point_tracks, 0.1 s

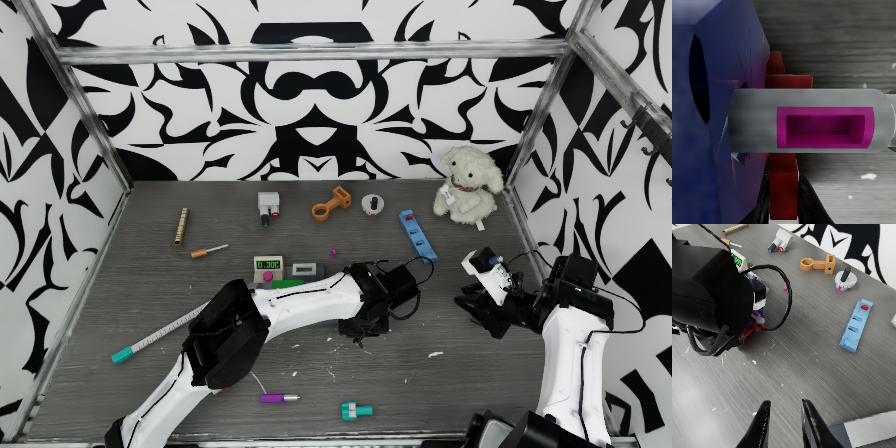R 242 136 752, -58 -4 81, 68 -58 46, 21. L 56 231 899, -1 45 89, 100 -3 2, 16. Camera 861, 0 -64 -77
0: (526.7, 310.3, 0.655)
1: (458.8, 303.8, 0.743)
2: (470.5, 289.3, 0.762)
10: (364.6, 313.8, 0.792)
11: (368.8, 326.7, 0.900)
12: (352.6, 327.2, 0.899)

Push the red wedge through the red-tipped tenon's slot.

0: (526.7, 310.3, 0.655)
1: (458.7, 303.7, 0.742)
2: (470.4, 289.1, 0.761)
10: (364.2, 313.4, 0.795)
11: (370.8, 326.2, 0.903)
12: (349.2, 326.8, 0.902)
